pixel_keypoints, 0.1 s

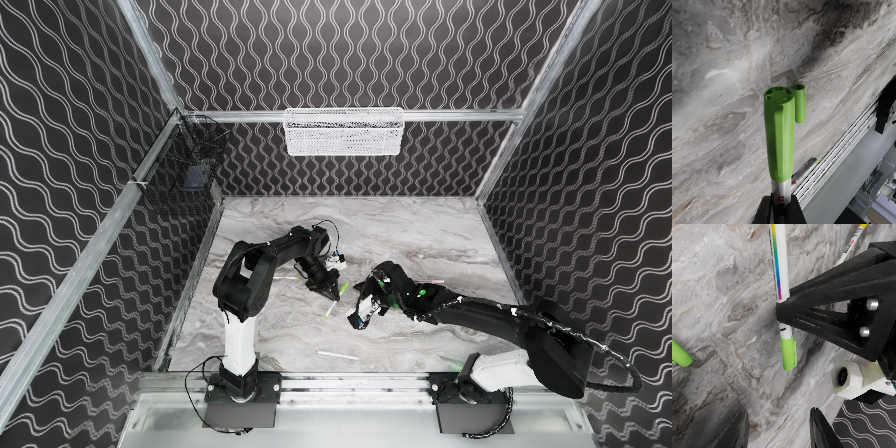R 74 205 840, -55 11 83, -52 -82 -23, 36. L -2 229 875, 52 79 32, 70 -18 -69, 9. Camera 899, -1 -63 -77

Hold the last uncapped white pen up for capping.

R536618487518635478511613500 L467559505488596534482598517
